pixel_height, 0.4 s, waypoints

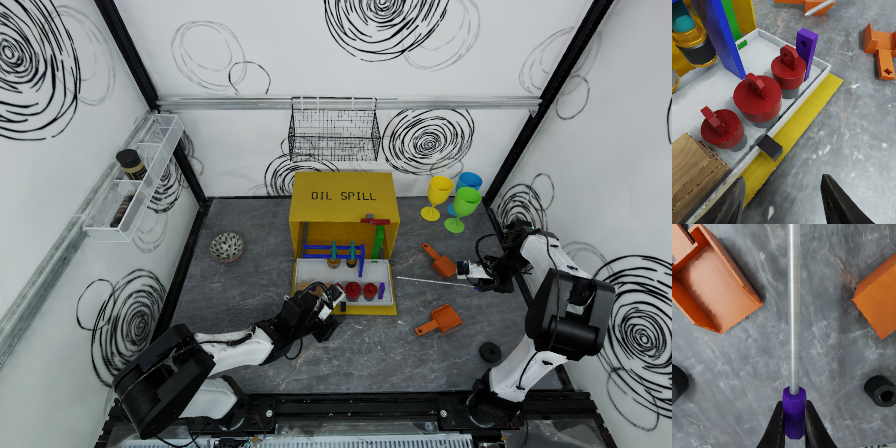R 445 811 433, -13 99 5, 15 -3 99, 15. L 6 822 355, 63 58 51, 63 0 -78, 55. Camera 901, 1 77 64, 100 -1 0

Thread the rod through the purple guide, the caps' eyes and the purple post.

R480287087497484503485 L335312078500500500499
